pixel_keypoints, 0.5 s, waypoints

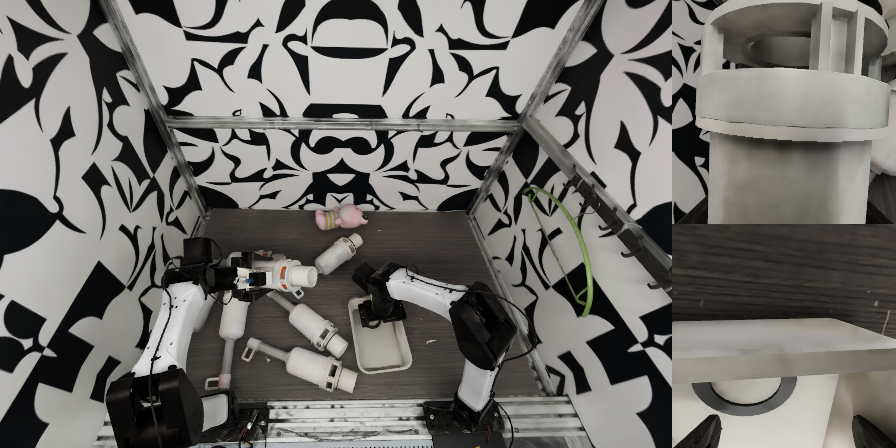R 141 303 890, 9 67 74, 98 -17 3, 80. L -182 135 763, 77 2 64, 4 100 -8, 72. Camera 900, 4 -65 -76

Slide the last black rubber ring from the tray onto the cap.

R551612500531643501565633504 L387582500433597500432554499
